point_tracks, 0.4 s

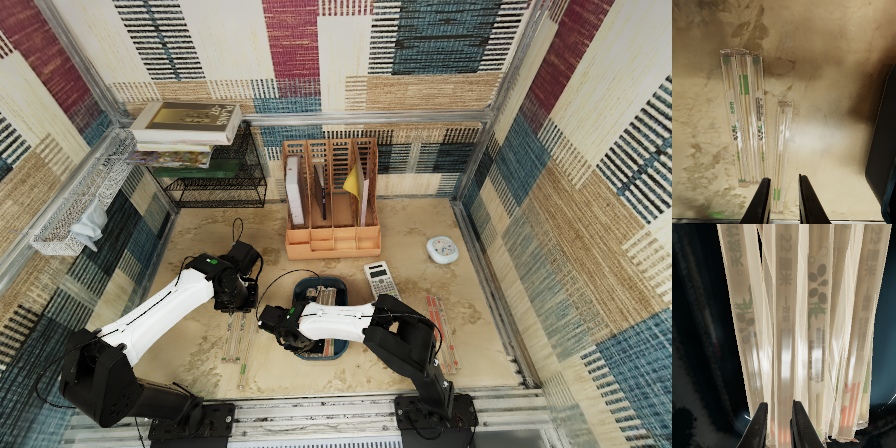R -76 341 867, 5 50 87, 99 8 -10, 19. L -250 226 837, 0 52 85, 100 -2 2, 19. Camera 915, -1 -63 -77
0: (303.6, 336.2, 0.763)
1: (302.7, 342.9, 0.869)
2: (316.1, 344.5, 0.865)
10: (232.6, 291.8, 0.735)
11: (252.2, 306.0, 0.838)
12: (238.1, 306.4, 0.837)

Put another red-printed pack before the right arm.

0: (303.6, 336.3, 0.763)
1: (306.0, 343.3, 0.868)
2: (312.9, 344.1, 0.866)
10: (232.6, 291.8, 0.735)
11: (252.1, 306.1, 0.838)
12: (238.2, 306.5, 0.837)
